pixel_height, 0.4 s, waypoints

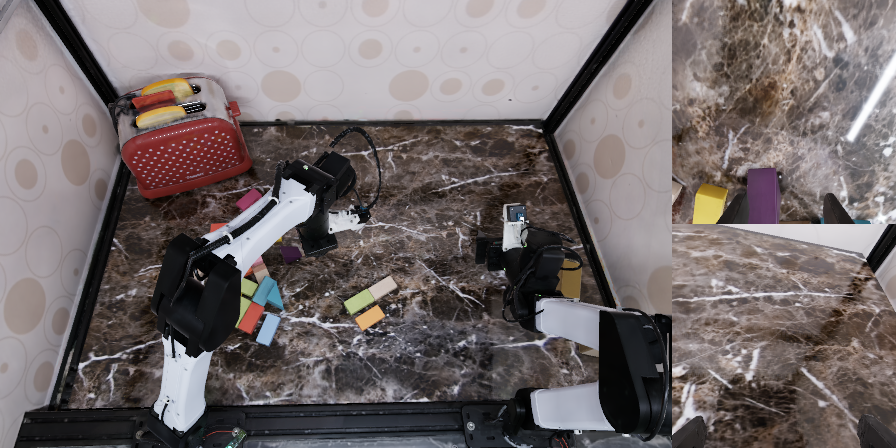R 377 773 398, 10 49 87, 98 -19 0, 93. L -34 763 365, 0 100 5, 34 4 -94, 45. Camera 836, 1 88 48, 100 -1 0

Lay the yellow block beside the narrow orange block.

L265219071510536501501
